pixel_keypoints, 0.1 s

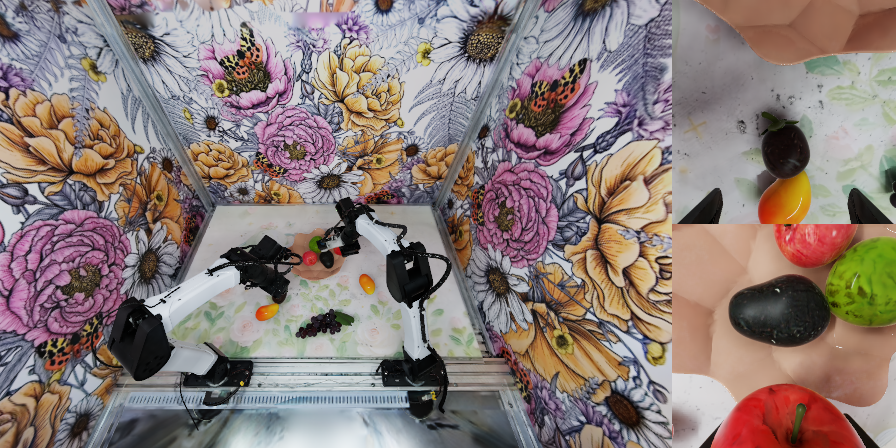R 24 95 947, -23 50 83, -30 -85 43, 64. L -210 210 835, 13 46 88, 85 41 -33, 81. Camera 889, 0 -65 -76

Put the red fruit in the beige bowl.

R507504533500528547497514523 L426576500450600502430581498
